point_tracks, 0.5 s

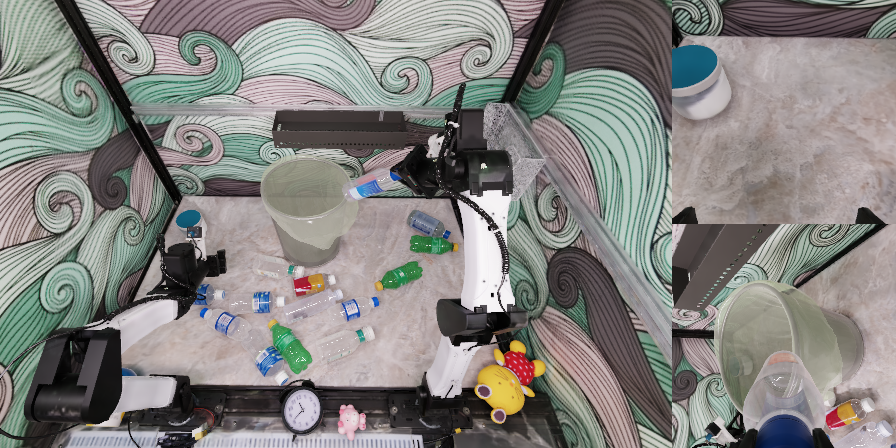R 143 -115 688, -47 -12 88, 65 62 43, 28. L -381 86 902, -8 -36 93, 100 -1 8, 84. Camera 879, 0 -64 -76
0: (438.8, 171.7, 0.583)
1: (392.5, 166.3, 0.678)
2: (404.2, 180.7, 0.699)
10: (194.5, 273.2, 0.791)
11: (226.6, 252.2, 0.906)
12: (191.0, 253.0, 0.898)

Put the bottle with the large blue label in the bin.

0: (443.3, 171.4, 0.578)
1: (397.9, 168.2, 0.677)
2: (411.5, 176.6, 0.696)
10: (200.0, 260.0, 0.750)
11: (236.3, 245.1, 0.863)
12: (205.7, 239.3, 0.864)
